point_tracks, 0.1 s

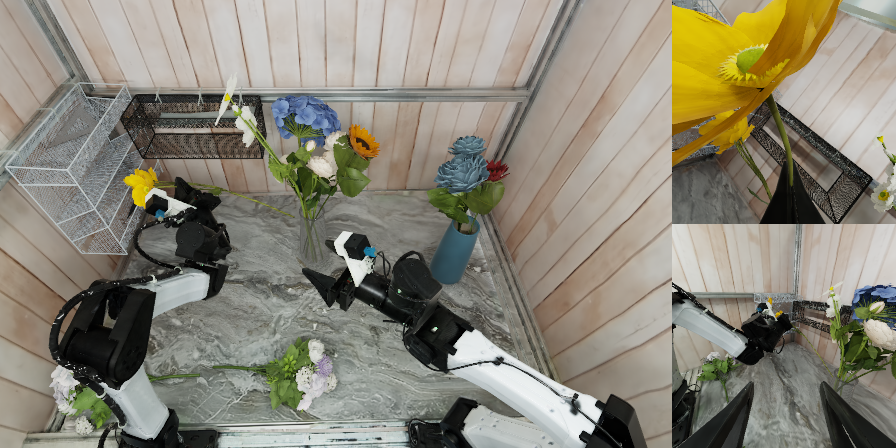R -29 65 659, -84 -43 34, 55 -65 53, 70. L -350 -93 806, -53 -81 24, 75 -58 -31, 0. Camera 901, 0 -63 -77
0: (377.5, 291.2, 0.619)
1: (305.7, 277.0, 0.636)
2: (333.6, 242.5, 0.683)
10: (203.8, 226.2, 0.777)
11: (182.9, 179.9, 0.803)
12: (177.3, 185.5, 0.809)

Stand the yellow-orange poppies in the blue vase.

0: (378.4, 289.0, 0.619)
1: (308.8, 270.3, 0.646)
2: (339.5, 239.0, 0.691)
10: (195.4, 228.3, 0.742)
11: (180.0, 174.7, 0.757)
12: (172.8, 179.0, 0.762)
